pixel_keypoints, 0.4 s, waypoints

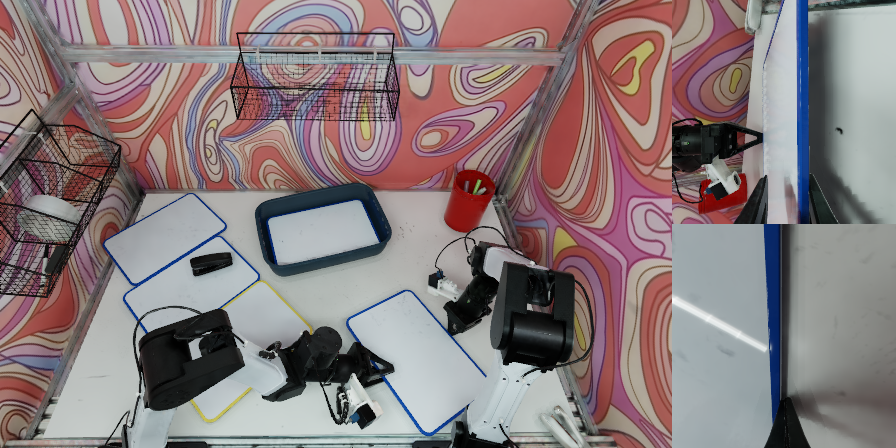R 277 253 927, -25 75 61, 80 -20 57, 0. L 106 317 834, 93 17 33, -34 76 55, 25. Camera 883, 0 -65 -76

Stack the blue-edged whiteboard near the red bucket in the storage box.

R637613501611664497616660498 L501707485553711472556704487
